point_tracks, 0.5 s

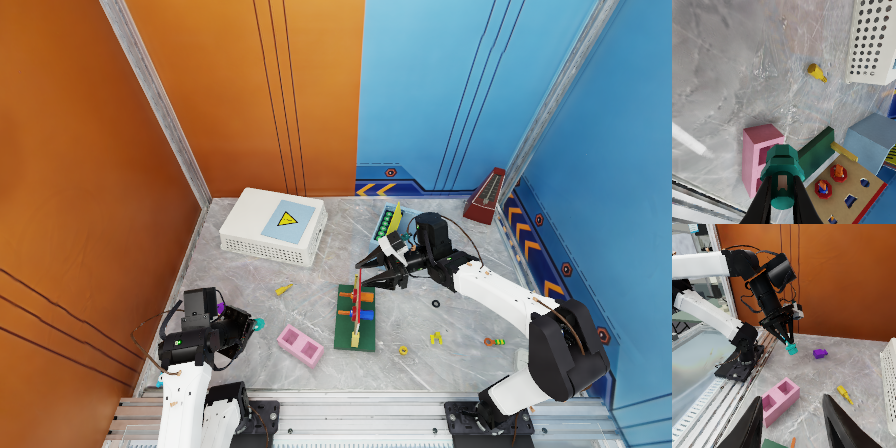R 65 116 720, -96 26 -9, -26 -73 63, 46. L -211 253 768, 28 15 95, 32 -95 5, 17. Camera 900, 0 -64 -77
0: (412.2, 260.0, 0.731)
1: (368.4, 286.3, 0.699)
2: (359.4, 262.5, 0.741)
10: (220.1, 335.2, 0.655)
11: (253.3, 318.7, 0.769)
12: (248.4, 333.2, 0.767)

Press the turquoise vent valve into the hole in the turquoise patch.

0: (412.3, 260.1, 0.731)
1: (368.5, 286.5, 0.699)
2: (359.4, 262.6, 0.742)
10: (231.4, 330.9, 0.645)
11: (272.4, 308.7, 0.744)
12: (269.1, 314.4, 0.751)
